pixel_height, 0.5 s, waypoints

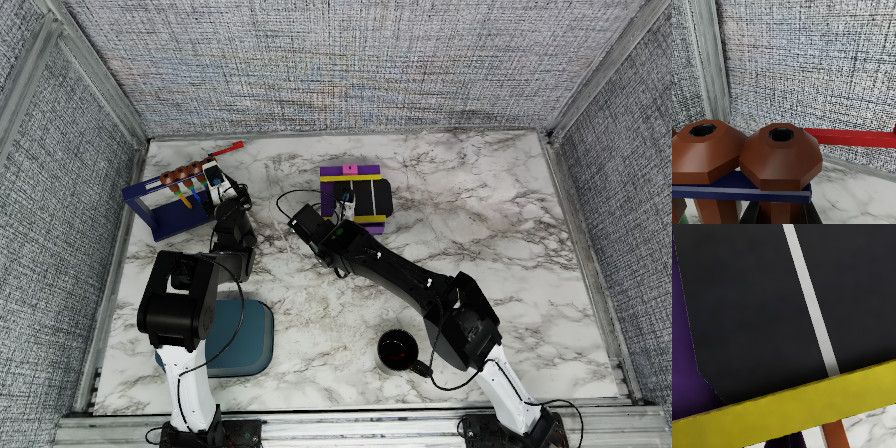R 13 865 393, 13 82 56, 97 0 -23, 0. L -285 787 513, -44 0 90, 90 0 44, 20. Camera 914, 0 90 44, 100 0 0

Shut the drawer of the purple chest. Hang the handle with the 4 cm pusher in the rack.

L208177127499494499480
